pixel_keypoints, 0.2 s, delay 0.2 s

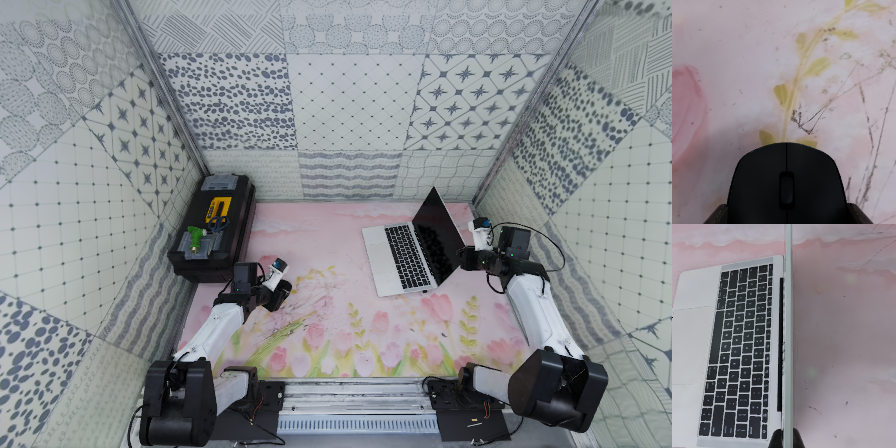R 386 90 846, -23 -9 97, 97 1 23, 3. L -185 216 895, 35 8 93, 83 44 -35, 56. Camera 907, 0 -63 -78

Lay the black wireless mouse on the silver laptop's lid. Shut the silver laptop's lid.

R678563469639550470642548469 L421607500448602508440594492
